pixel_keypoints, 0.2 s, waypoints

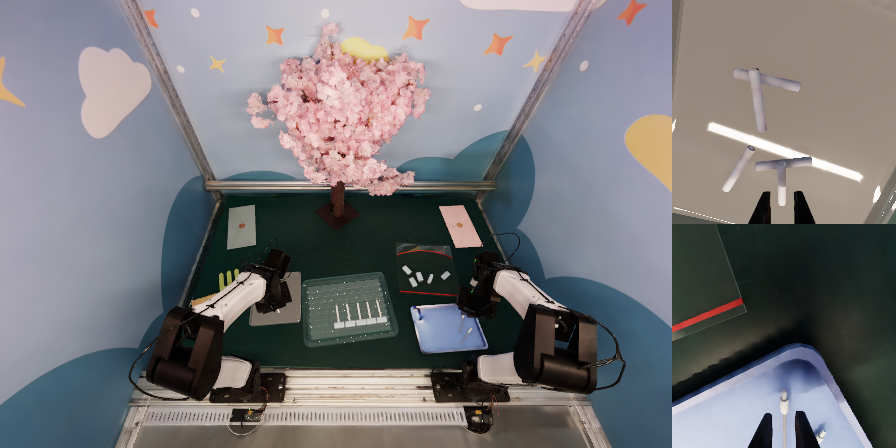R 414 282 867, 0 64 77, 90 34 -28, 17. L -195 257 882, -6 50 86, 93 -28 23, 16. Camera 883, 0 -63 -77

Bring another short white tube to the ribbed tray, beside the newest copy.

R644608504624629502633635505 L435603504448614504434622502
